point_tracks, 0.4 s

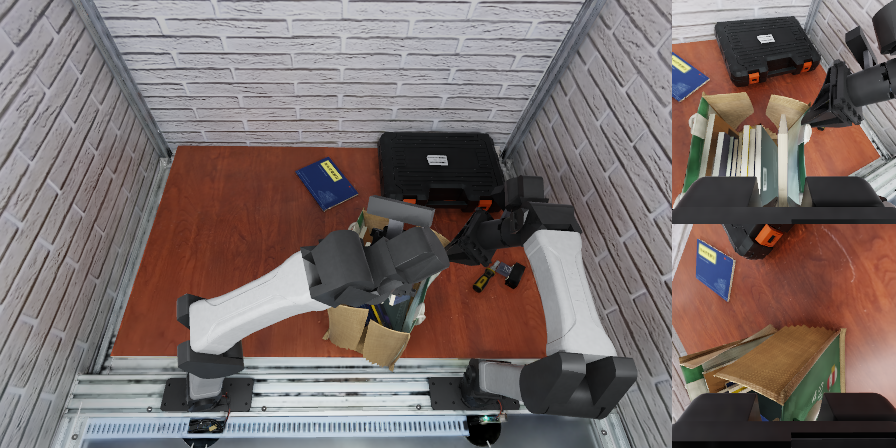R 234 69 785, -47 16 87, 67 70 23, 11. L 114 89 644, 41 -15 90, 90 24 -37, 6. Camera 928, 1 -54 -84
0: (490.7, 250.5, 0.681)
1: (439.9, 250.8, 0.782)
2: (448.7, 260.7, 0.789)
10: (380.3, 296.4, 0.536)
11: (407.5, 276.5, 0.639)
12: (393.4, 272.2, 0.649)

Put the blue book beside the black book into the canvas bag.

0: (490.0, 249.8, 0.683)
1: (441.3, 252.6, 0.785)
2: (446.9, 259.0, 0.790)
10: (391.0, 284.2, 0.617)
11: (408.6, 290.0, 0.723)
12: (399.0, 287.2, 0.731)
